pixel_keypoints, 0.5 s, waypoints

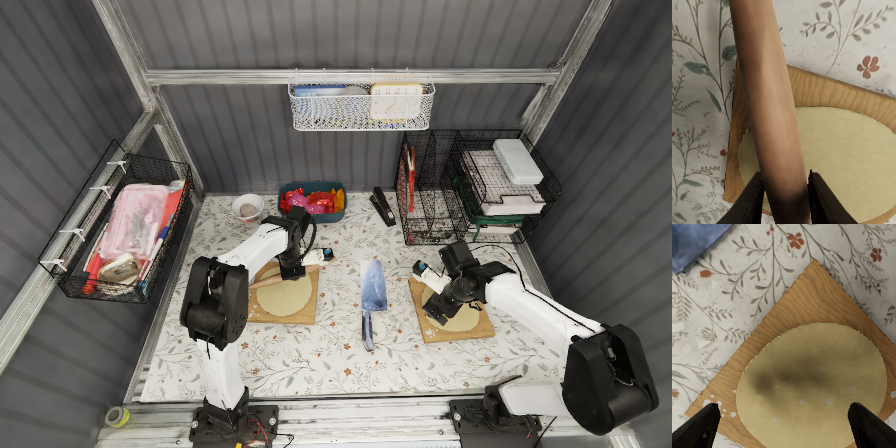R 282 210 864, -9 41 91, 68 -64 35, 88. L -124 143 937, -2 52 85, 22 84 -51, 30. Camera 882, -1 -63 -77

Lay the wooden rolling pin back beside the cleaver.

R622600500591636500614594500 L473550480479587484470573474
